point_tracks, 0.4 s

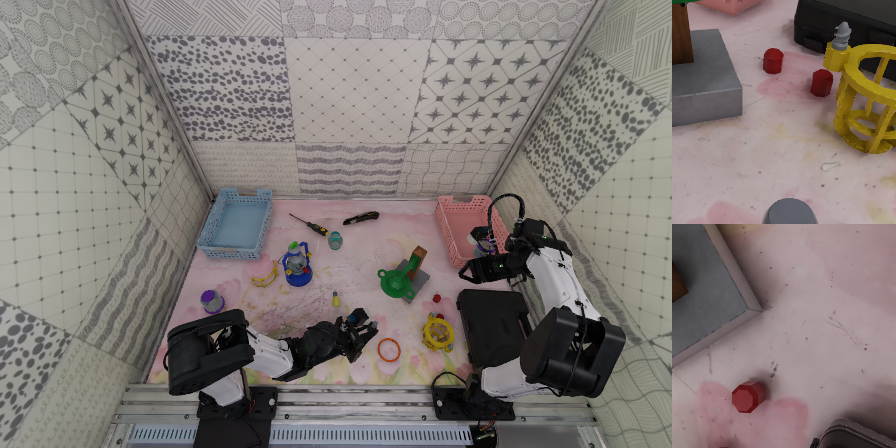R 394 143 835, -35 32 88, 92 -9 39, 62. L 95 287 779, 85 -14 50, 47 63 -62, 23. Camera 886, 1 -63 -77
0: (506.7, 264.9, 0.729)
1: (460.4, 275.0, 0.819)
2: (480.9, 270.7, 0.851)
10: (333.2, 344.8, 0.719)
11: (375.3, 336.0, 0.766)
12: (366.6, 322.4, 0.793)

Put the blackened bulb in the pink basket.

0: (500.6, 282.4, 0.695)
1: (450.0, 291.5, 0.770)
2: (464.8, 281.8, 0.814)
10: (325.9, 339.0, 0.719)
11: (370.3, 343.0, 0.750)
12: (366.0, 329.5, 0.777)
